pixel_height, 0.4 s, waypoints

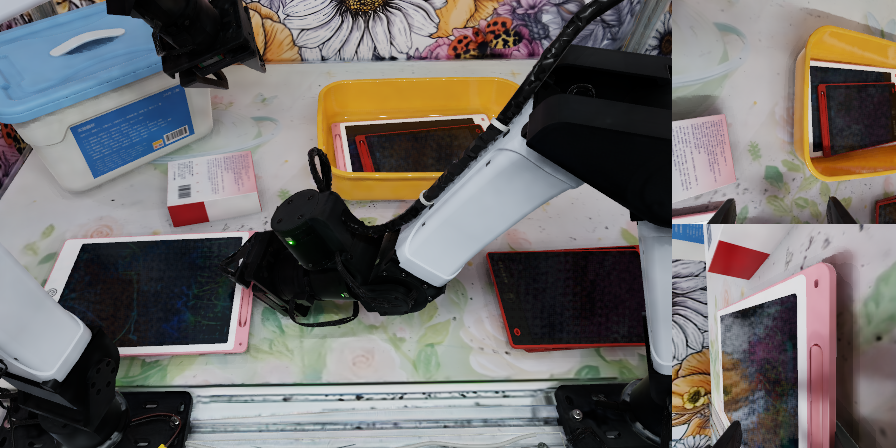R -127 516 372, -79 51 36, 54 84 0, 49. L -123 330 551, 32 83 46, 92 -38 4, 51. Camera 547, -1 75 67, 100 1 0

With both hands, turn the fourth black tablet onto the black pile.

R270274048500499493501 L254072212500499501499
